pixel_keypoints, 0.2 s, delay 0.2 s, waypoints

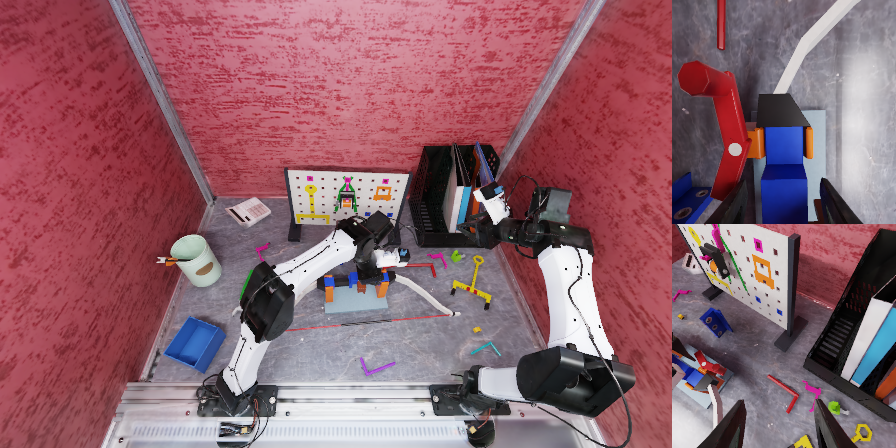R 351 -2 742, -48 -15 86, 81 -44 38, 48. L 115 152 841, 33 55 77, 8 79 -60, 54. Camera 879, 2 -63 -77

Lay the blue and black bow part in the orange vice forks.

R678511499624506501638492497 L528550507540591510536563503
